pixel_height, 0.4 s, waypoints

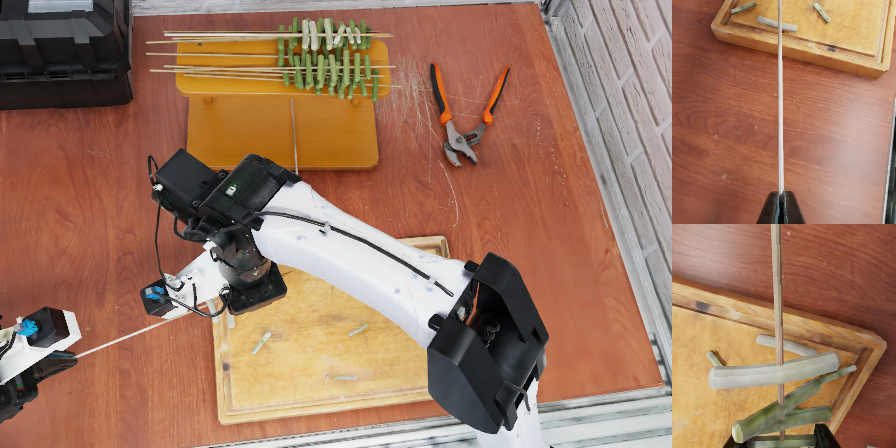R -38 766 247, -5 100 -3, -43 1 90, 34. L -239 767 154, 64 71 29, 43 -1 -90, 1. Camera 872, 9 91 40, 99 -10 0

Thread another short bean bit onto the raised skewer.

R245288106501500499513 L063360105500501500499
